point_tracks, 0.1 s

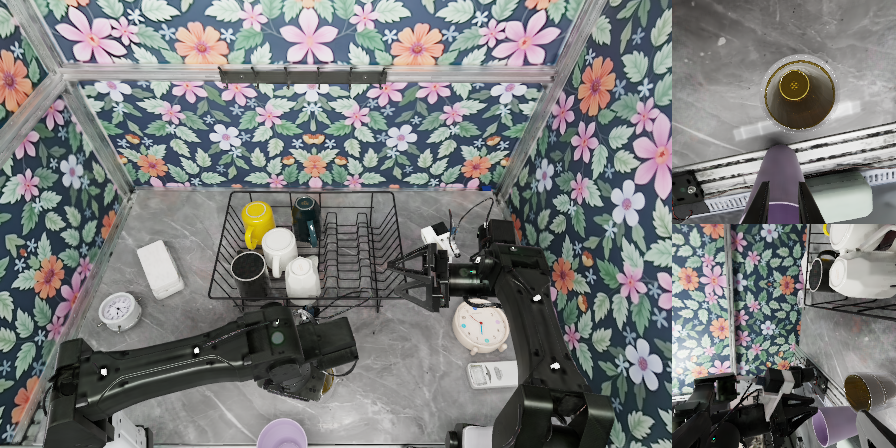R 112 99 716, -96 2 28, 24 57 78, 94. L -66 283 703, 3 53 85, 97 18 -14, 20. Camera 900, 1 -63 -78
0: (467.8, 280.1, 0.682)
1: (394.0, 263.0, 0.671)
2: (401.6, 292.4, 0.761)
10: (290.3, 367.7, 0.602)
11: (309.6, 385.7, 0.700)
12: (287.9, 380.3, 0.706)

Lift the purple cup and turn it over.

0: (467.8, 280.1, 0.682)
1: (394.0, 262.9, 0.671)
2: (401.6, 292.5, 0.761)
10: (293.5, 390.3, 0.580)
11: (309.8, 410.5, 0.675)
12: (286.3, 405.1, 0.679)
